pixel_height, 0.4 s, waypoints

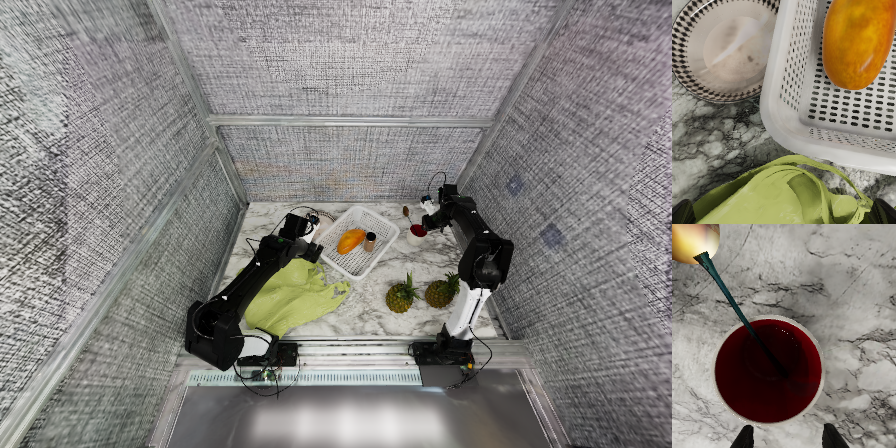R 415 745 609, -6 93 35, 96 -4 27, 36. L -98 687 462, 22 80 56, 87 10 -48, 92. Camera 882, 1 77 64, 100 -1 0

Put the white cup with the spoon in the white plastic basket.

R432225136504509500501 L309246194500500500501
